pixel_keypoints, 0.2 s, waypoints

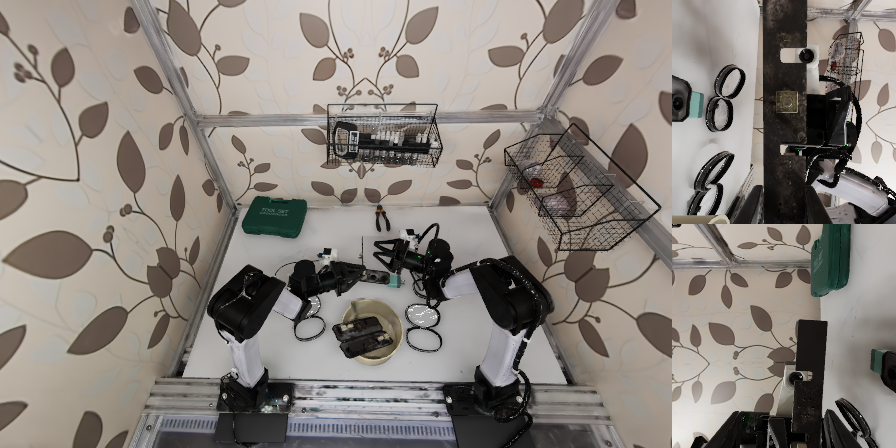R 132 81 877, -90 -29 33, 5 69 73, 49. L 76 143 848, 94 -25 24, -1 -72 -70, 24. Camera 887, -4 -66 -75

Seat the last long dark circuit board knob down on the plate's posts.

R579557499542526492541548502 L487583487525558486525567481
